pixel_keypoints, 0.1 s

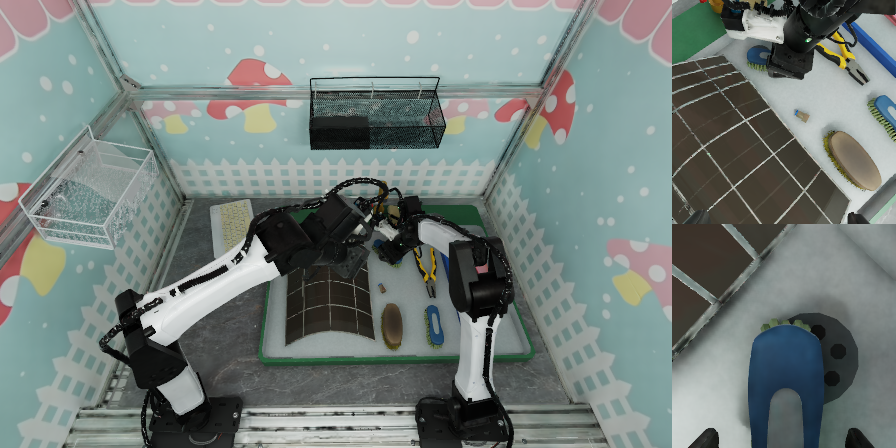R 168 89 1020, -29 36 89, 73 -52 45, 63. L 31 62 701, 40 12 91, 76 51 -40, 64. Camera 878, 2 -64 -77

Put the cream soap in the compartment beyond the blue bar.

R569525506541553503561530507 L491538500528557502500528498
